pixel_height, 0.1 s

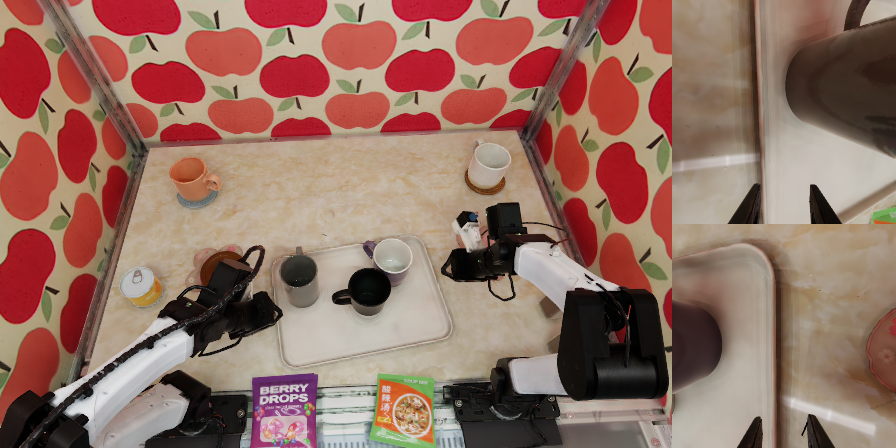R 243 835 415, -41 87 28, 91 37 18, 28. L -147 831 310, 43 84 32, 85 -50 17, 30. Camera 890, -1 84 54, 100 2 0

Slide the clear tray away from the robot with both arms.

R449274054496501501501 L270318054499500504501
